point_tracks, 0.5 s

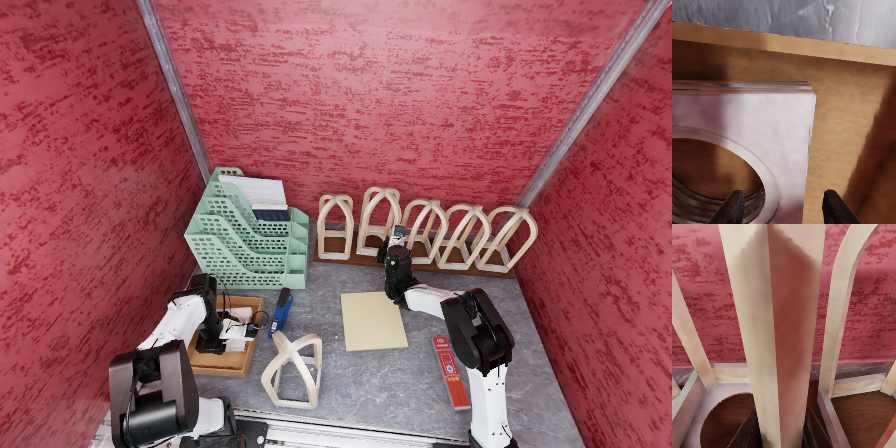R 191 55 971, 9 -60 80, 99 12 -2, 21. L -329 340 807, -3 69 72, 6 72 -69, 45. Camera 872, 3 -69 -72
0: (394.0, 264.6, 0.875)
1: (385.4, 239.2, 0.971)
2: (397.1, 240.6, 0.971)
10: (209.1, 324.3, 0.720)
11: (219.0, 354.2, 0.784)
12: (224.1, 331.1, 0.829)

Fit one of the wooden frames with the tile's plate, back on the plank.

0: (394.9, 263.5, 0.883)
1: (388.6, 239.1, 0.980)
2: (394.3, 239.6, 0.979)
